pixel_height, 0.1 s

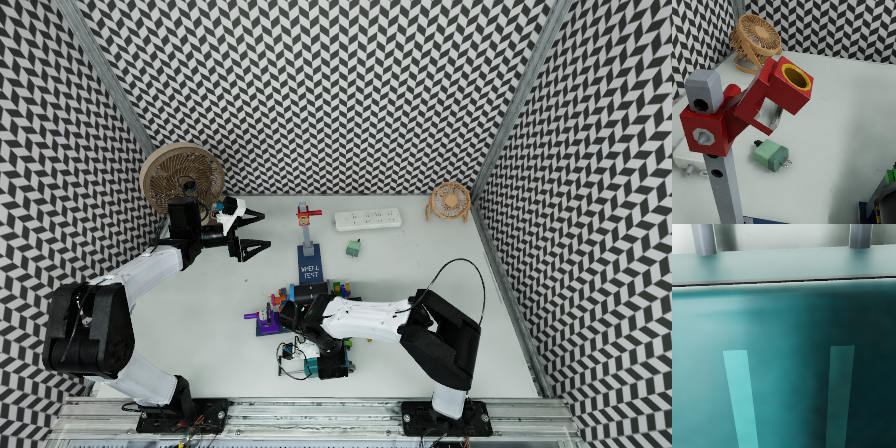R -13 829 249, 10 100 2, -10 -1 99, 92. L -195 627 499, 94 18 30, 30 0 -95, 92. Camera 871, -1 77 64, 100 1 0

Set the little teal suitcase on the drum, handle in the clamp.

R334355042500500500498 L263230244500500500501
